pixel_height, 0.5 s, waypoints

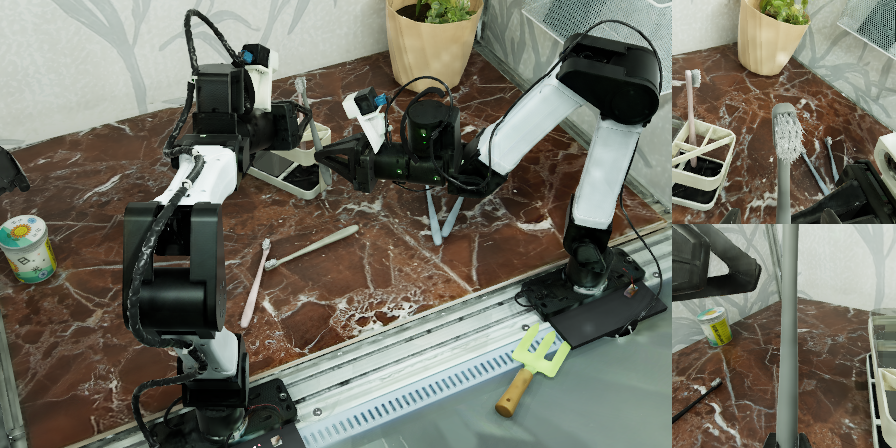R -22 786 955, -95 11 29, 31 18 94, 8. L -65 707 950, 52 34 78, 85 -33 -42, 38. Camera 968, 0 70 71, 100 0 0

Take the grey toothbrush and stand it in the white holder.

R325155181500500500492 L301110259502499499499
